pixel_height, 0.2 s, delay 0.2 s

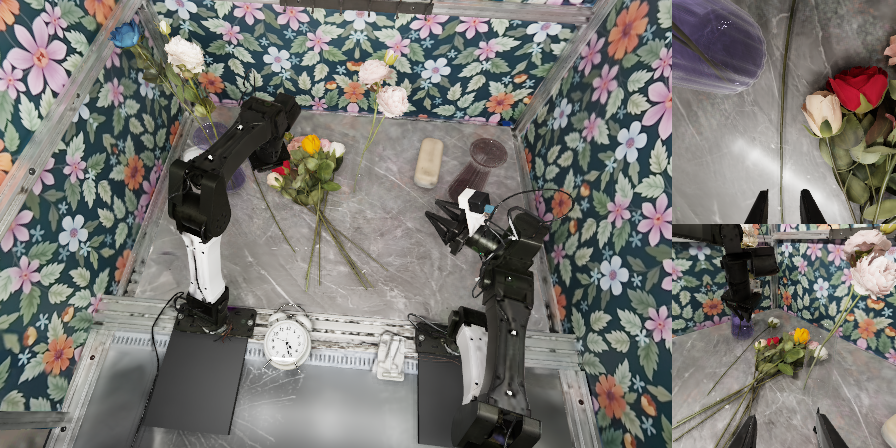R 225 668 384, -73 11 67, 68 0 74, 35. L -186 796 590, -26 95 18, 87 16 47, 20. Camera 946, 1 89 46, 100 -1 0

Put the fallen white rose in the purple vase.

R436211278500500500499 L263183087488499485501
